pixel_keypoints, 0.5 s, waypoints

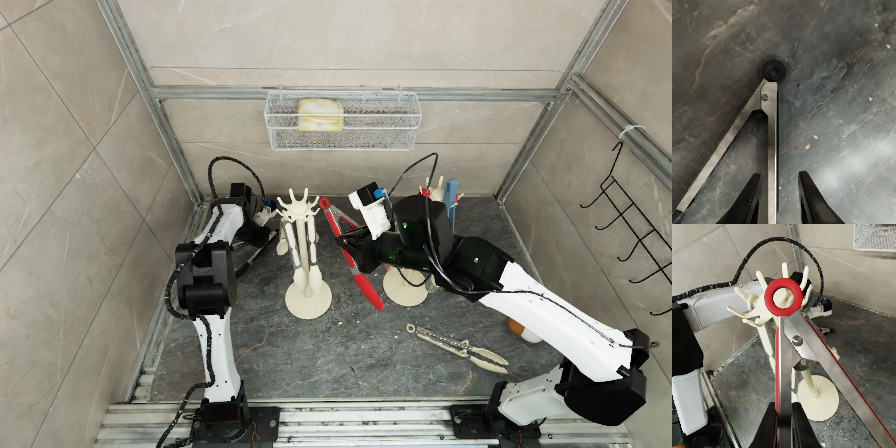R 14 29 624, -77 -12 63, 62 -37 69, 12. L -238 55 1017, 15 39 91, 87 38 -30, 28. Camera 886, 1 -64 -77

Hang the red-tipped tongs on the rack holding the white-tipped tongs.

R556542514500529519507522506 L411504500433531499419520501
